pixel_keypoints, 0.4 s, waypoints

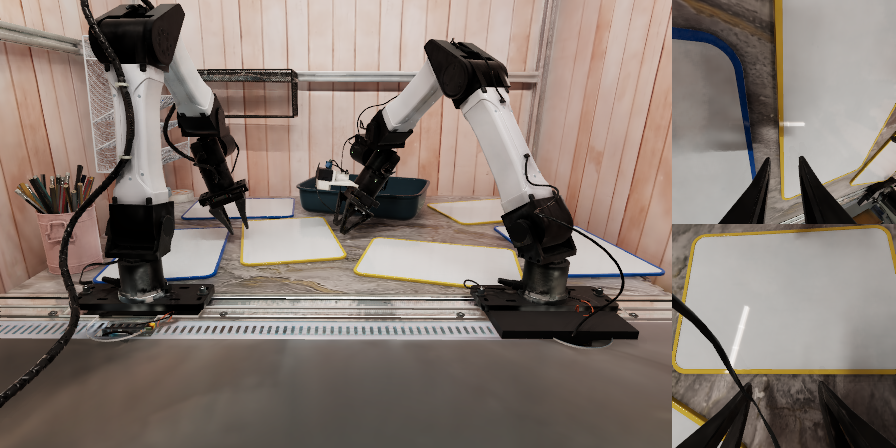R 13 1 975, -55 83 11, -19 -25 95, 70. L -215 5 932, 30 90 32, 93 -35 9, 31. Camera 314, 0 -96 -29

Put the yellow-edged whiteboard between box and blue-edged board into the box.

R533447506509521504501503510 L383443505414513504394524505
